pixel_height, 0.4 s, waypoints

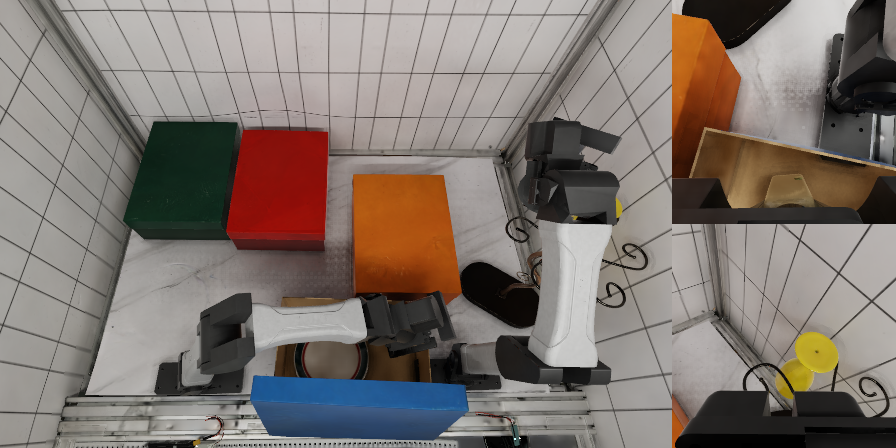R 407 583 340, 67 60 44, 69 -28 -67, 0. L 155 873 161, 48 87 8, 19 -1 -98, 40. Camera 959, 1 89 46, 100 -1 0

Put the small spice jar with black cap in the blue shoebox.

R554208376500500500500 L395339071501499502460
